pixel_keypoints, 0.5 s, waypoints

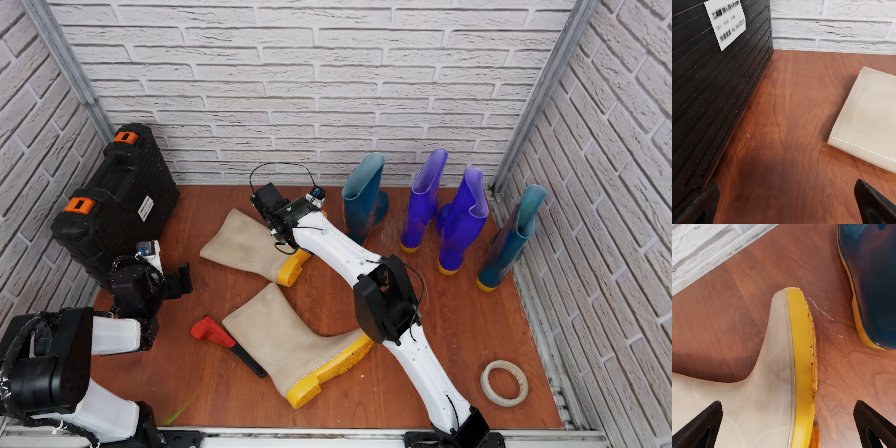R -85 18 978, 11 4 99, 86 49 -11, 94. L -422 110 939, -12 -43 89, 99 -9 9, 94. Camera 892, 1 -62 -78

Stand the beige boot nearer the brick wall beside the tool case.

R465509601457496589491526589
